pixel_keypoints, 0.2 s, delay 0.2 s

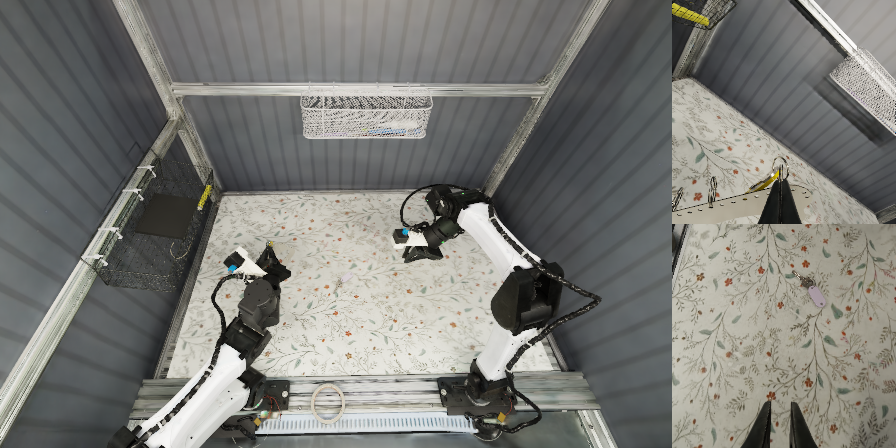R 207 98 825, -55 61 57, -19 -76 62, 13. L -177 70 750, -12 -77 63, 77 -47 -43, 2. Camera 900, 0 -61 -79

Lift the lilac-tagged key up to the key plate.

R574516534555563538550546540 L433605514439543520436546515
